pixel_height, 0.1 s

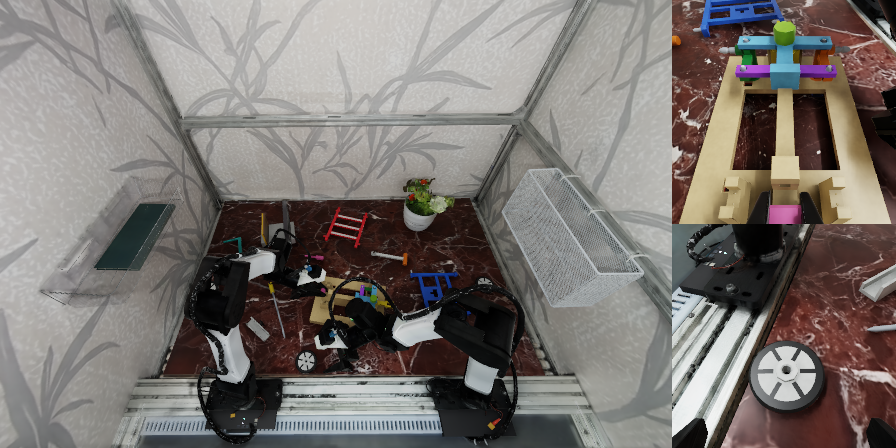R -47 845 218, -83 50 -25, -28 0 96, 93. L -55 816 395, 85 50 -16, -18 0 -98, 16. Camera 888, -1 77 64, 100 1 0

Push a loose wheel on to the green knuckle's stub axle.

R321354037500500500501 L322291072500500500493
